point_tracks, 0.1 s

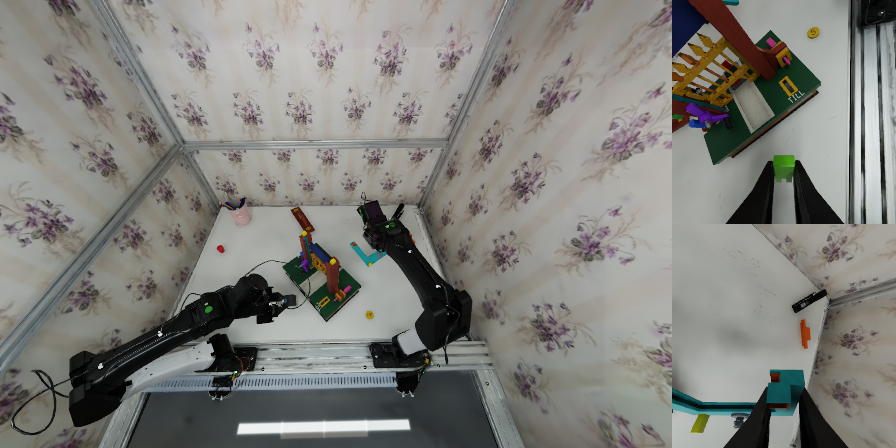R 172 35 817, 27 1 96, 78 -59 -21, 21. L -171 266 719, 56 24 79, 13 92 -37, 16. Camera 883, 0 -65 -76
0: (378.5, 234.3, 0.702)
1: (376.6, 236.3, 0.821)
2: (385.4, 230.0, 0.813)
10: (254.3, 305.4, 0.624)
11: (285.4, 309.0, 0.712)
12: (285.0, 297.7, 0.725)

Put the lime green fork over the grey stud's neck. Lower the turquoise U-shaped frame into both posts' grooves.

0: (373.1, 226.3, 0.694)
1: (373.9, 222.8, 0.812)
2: (378.7, 220.6, 0.806)
10: (255.4, 299.9, 0.635)
11: (289.4, 297.3, 0.720)
12: (288.2, 291.4, 0.728)
